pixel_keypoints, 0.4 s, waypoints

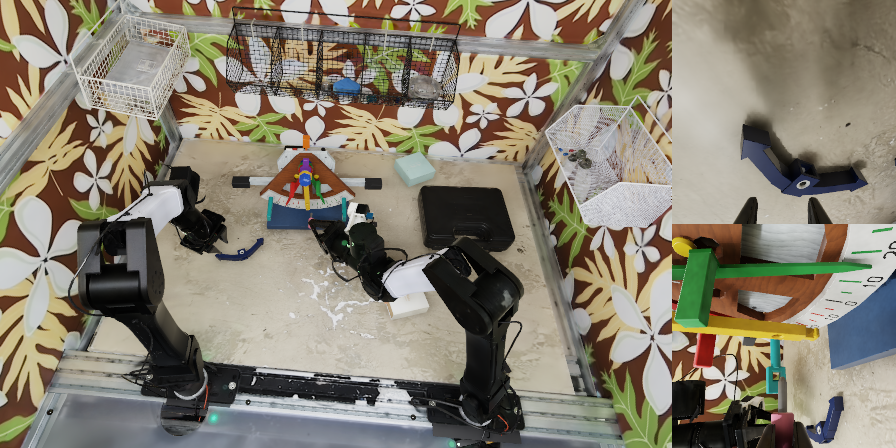R -54 2 914, -69 -48 54, 24 55 80, 11. L -293 55 948, 24 46 85, 45 -83 33, 30. Camera 876, 3 -57 -82

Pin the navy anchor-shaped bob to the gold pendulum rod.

R513539500477498505479504495 L357493501385523497380544490
